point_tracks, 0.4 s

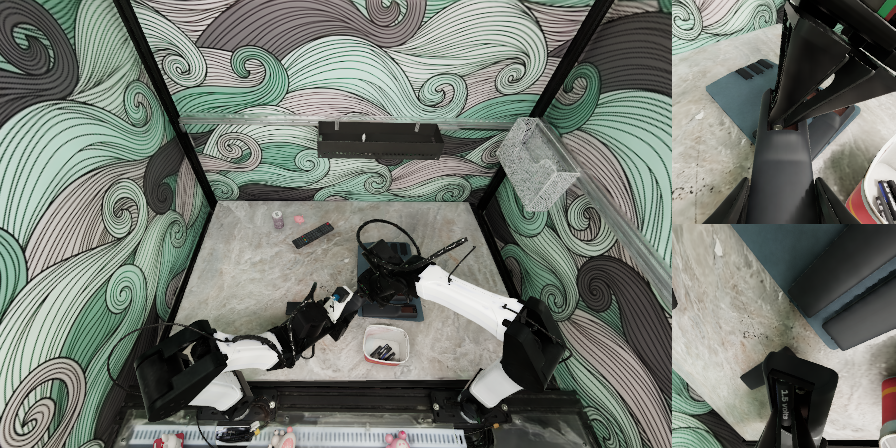R 80 198 842, -38 39 84, 62 78 -8, 9. L 34 241 831, 67 -22 71, 68 56 -47, 44. Camera 901, 2 -64 -77
0: (384.7, 283.0, 0.741)
1: (360.2, 287.8, 0.843)
2: (366.4, 295.7, 0.840)
10: (318.2, 327.1, 0.746)
11: (355.7, 315.4, 0.816)
12: (340.2, 299.9, 0.846)

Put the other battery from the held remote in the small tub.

0: (387.2, 281.4, 0.723)
1: (361.3, 287.1, 0.824)
2: (366.5, 294.0, 0.822)
10: (316.8, 328.2, 0.753)
11: (346.9, 311.7, 0.839)
12: (342.0, 307.0, 0.848)
